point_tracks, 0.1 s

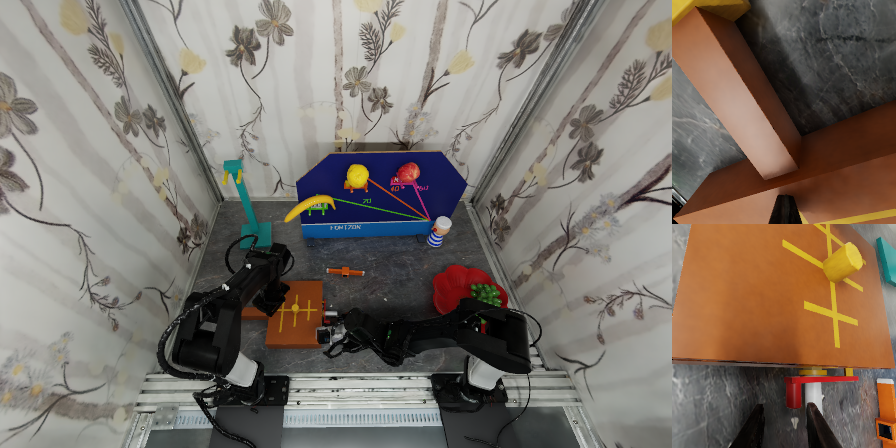R -7 317 861, -64 7 76, -1 -100 9, 27. L -198 269 869, -8 70 71, 49 -59 64, 0. Camera 912, 1 -63 -78
0: (360.7, 333.3, 0.770)
1: (333.7, 332.3, 0.859)
2: (333.6, 316.8, 0.863)
10: (270.5, 288.5, 0.784)
11: (275.8, 306.3, 0.875)
12: (271.8, 311.2, 0.862)

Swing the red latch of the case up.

0: (357.1, 331.1, 0.780)
1: (330.4, 329.6, 0.869)
2: (330.5, 314.8, 0.873)
10: (271.7, 292.8, 0.807)
11: (276.2, 310.6, 0.896)
12: (272.3, 315.5, 0.883)
